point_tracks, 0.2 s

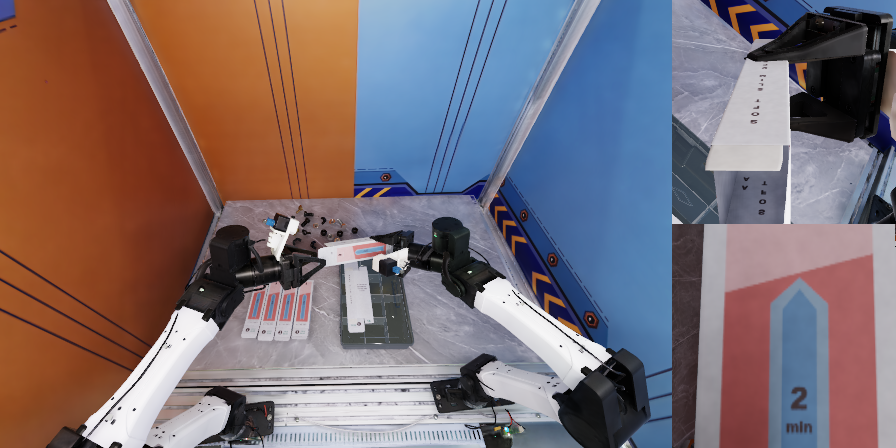R 98 59 700, -85 -15 51, 2 -97 -25, 48. L -45 80 620, 90 -13 42, 44 22 -87, 46. Camera 847, -3 -67 -74
0: (422.1, 256.9, 0.639)
1: (373.8, 259.7, 0.708)
2: (375.2, 234.4, 0.691)
10: (262.3, 270.3, 0.570)
11: (322.0, 264.6, 0.591)
12: (310.9, 254.8, 0.649)

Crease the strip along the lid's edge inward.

0: (422.1, 257.0, 0.639)
1: (373.9, 257.5, 0.707)
2: (375.0, 236.8, 0.693)
10: (262.4, 270.4, 0.570)
11: (318.1, 261.2, 0.610)
12: (314.4, 257.9, 0.630)
